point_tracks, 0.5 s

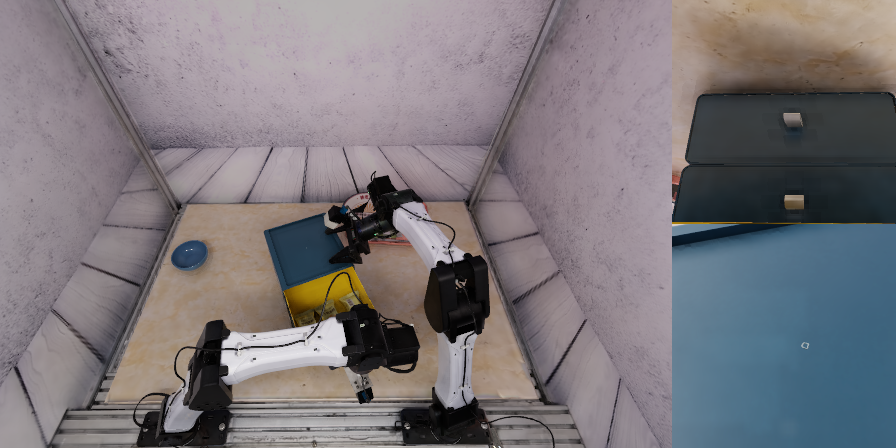R -10 55 825, -85 41 33, -13 -77 63, 86. L 13 261 718, -16 19 97, -93 29 -21, 37. Camera 892, -1 -66 -75
0: (372.9, 226.4, 0.785)
1: (334.7, 262.1, 0.792)
2: (329.9, 229.3, 0.858)
10: (352.8, 348.1, 0.602)
11: (330.0, 342.8, 0.712)
12: (353.1, 333.8, 0.724)

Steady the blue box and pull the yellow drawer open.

0: (372.9, 231.5, 0.803)
1: (336.9, 267.8, 0.811)
2: (332.9, 236.9, 0.883)
10: (356.8, 356.2, 0.590)
11: (336.7, 350.5, 0.702)
12: (357.1, 341.9, 0.711)
